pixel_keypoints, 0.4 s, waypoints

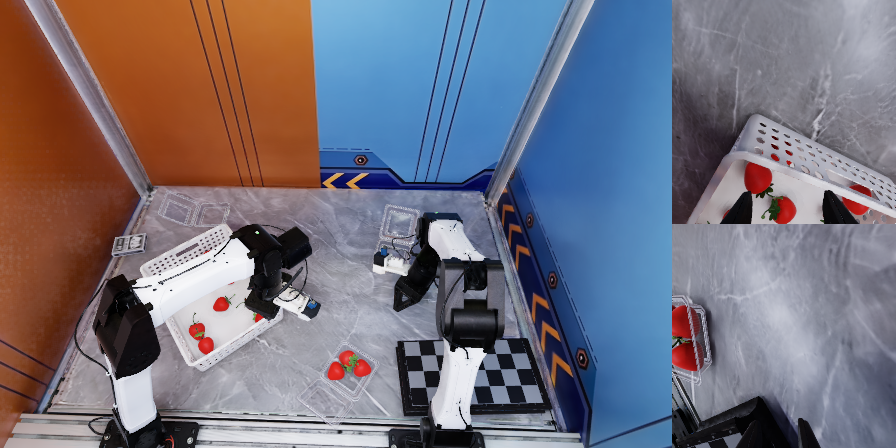R 158 198 925, -38 78 49, 50 -27 82, 22. L -148 194 868, -6 63 78, -36 71 -60, 43. Camera 920, -1 -64 -77

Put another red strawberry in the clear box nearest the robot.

R588567500560625500567614500 L380549548377602546395580536
